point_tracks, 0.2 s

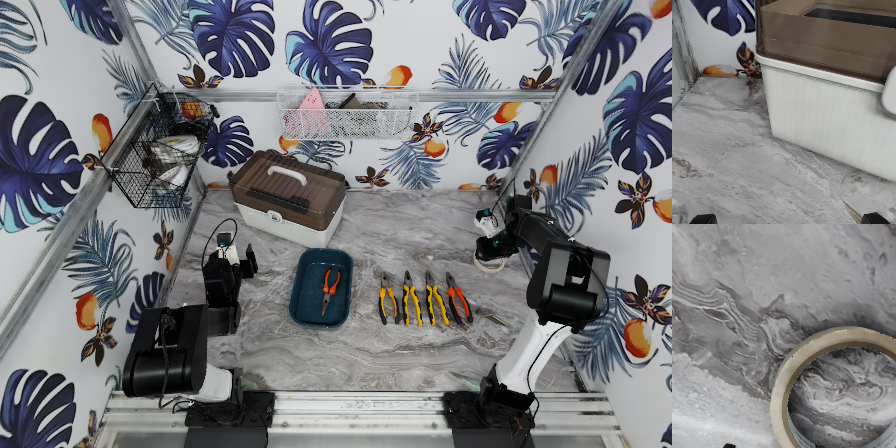R 455 94 983, -7 39 92, 97 -17 15, 34. L -280 70 904, -9 -61 79, 100 -7 6, 63. Camera 882, 1 -63 -78
0: (505.3, 241.0, 0.873)
1: (475.6, 256.0, 0.979)
2: (491.3, 252.9, 0.987)
10: (230.1, 280.3, 0.809)
11: (252.1, 247.6, 0.907)
12: (222.3, 249.8, 0.901)

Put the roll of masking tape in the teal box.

0: (501.8, 245.0, 0.893)
1: (472.9, 259.6, 0.998)
2: (488.4, 256.5, 1.006)
10: (230.1, 280.3, 0.809)
11: (252.3, 247.6, 0.907)
12: (222.2, 249.9, 0.902)
